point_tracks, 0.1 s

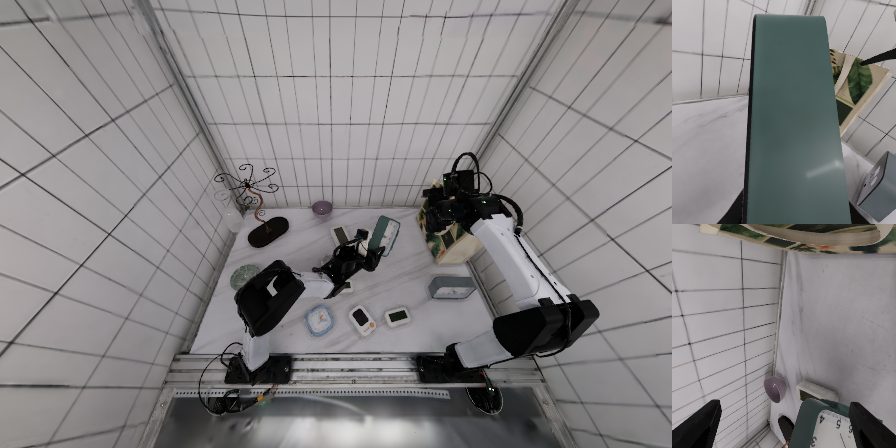R 318 -47 695, -3 -6 100, 10 99 6, 93. L 159 86 742, 76 -42 49, 63 31 -71, 42. Camera 800, 0 -65 -76
0: (446.2, 210.4, 0.575)
1: (424.9, 194.7, 0.692)
2: (427.2, 226.5, 0.699)
10: (355.3, 263.3, 0.684)
11: (384.6, 250.2, 0.721)
12: (371.8, 243.7, 0.764)

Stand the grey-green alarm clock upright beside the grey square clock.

0: (446.1, 210.8, 0.578)
1: (424.7, 195.3, 0.694)
2: (427.1, 227.0, 0.701)
10: (353.8, 266.8, 0.691)
11: (380.0, 259.0, 0.748)
12: (376.4, 256.0, 0.761)
